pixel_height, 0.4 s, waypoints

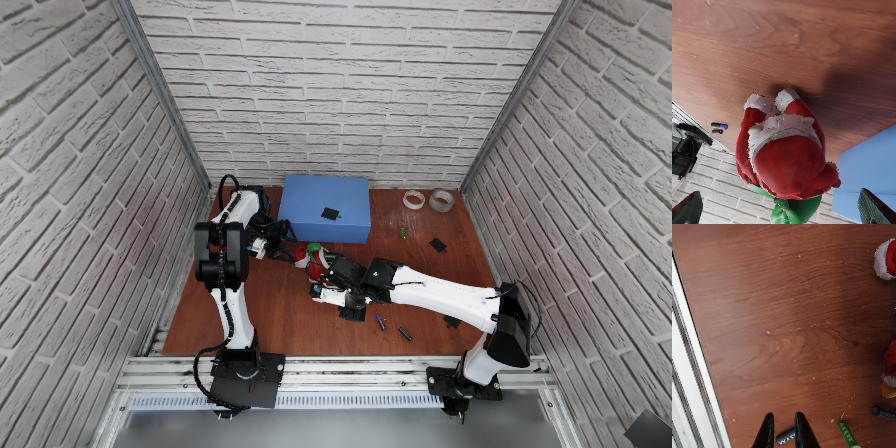R 57 747 277, -22 97 11, 16 -7 98, 14. L -112 761 472, 62 76 -19, -4 28 96, 93. Camera 886, 3 79 61, 100 -4 0

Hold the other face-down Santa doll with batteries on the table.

R345307139500500500501 L301257087501501501501
